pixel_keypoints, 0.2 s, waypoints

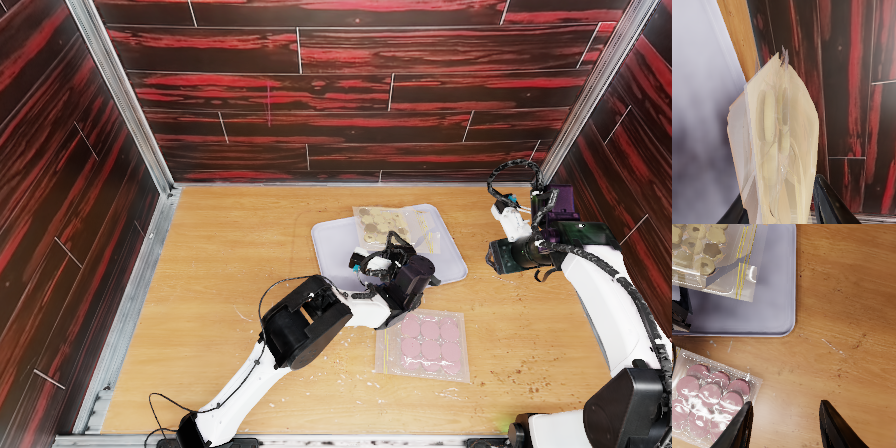R 344 69 830, -11 18 98, 97 -19 14, 45. L 136 43 991, -10 -67 73, 16 -74 -65, 36. Camera 899, 0 -63 -78

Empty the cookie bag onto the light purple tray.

R696539502647555501677545503 L565581498556515501551535496
